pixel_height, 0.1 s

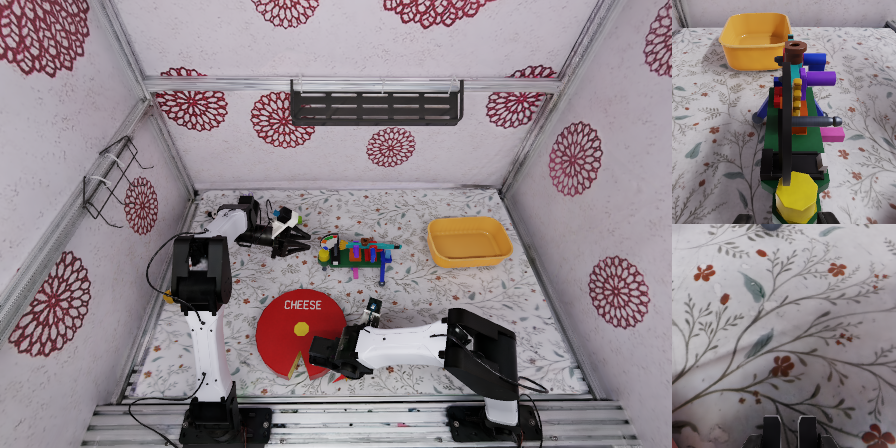R 88 845 330, 27 72 64, 93 -1 -38, 25. L -83 748 552, 96 26 1, 1 1 -100, 29. Camera 885, 0 77 64, 100 0 0

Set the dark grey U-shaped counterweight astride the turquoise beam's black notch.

R376314094474524518488 L305242137500500500501
